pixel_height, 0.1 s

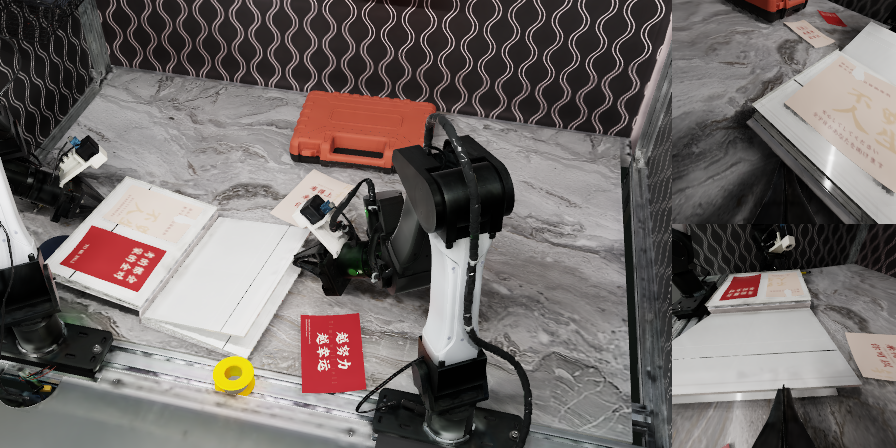R -61 879 825, -84 40 36, 41 4 91, 0. L -414 914 987, 81 57 15, 31 -19 -93, 0. Camera 938, 0 70 72, 100 0 0

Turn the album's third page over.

R284231114499498489500 L107208024499501499500
